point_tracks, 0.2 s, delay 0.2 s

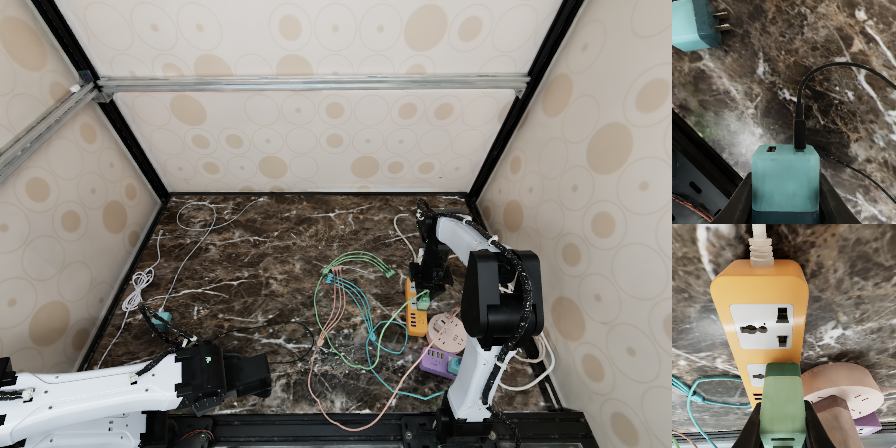R 233 191 792, -3 82 57, 99 8 -7, 26. L -264 340 657, -30 36 88, 72 -53 46, 40. Camera 798, 0 -64 -77
0: (433.6, 262.5, 0.723)
1: (415.2, 295.3, 0.794)
2: (432.7, 297.1, 0.790)
10: (212.0, 385.1, 0.551)
11: (227.7, 368.5, 0.670)
12: (203.1, 389.4, 0.643)

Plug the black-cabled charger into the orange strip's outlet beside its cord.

0: (431.9, 266.0, 0.733)
1: (419.0, 298.5, 0.803)
2: (426.6, 299.2, 0.801)
10: (210.1, 384.7, 0.546)
11: (218.4, 374.7, 0.657)
12: (210.2, 381.7, 0.648)
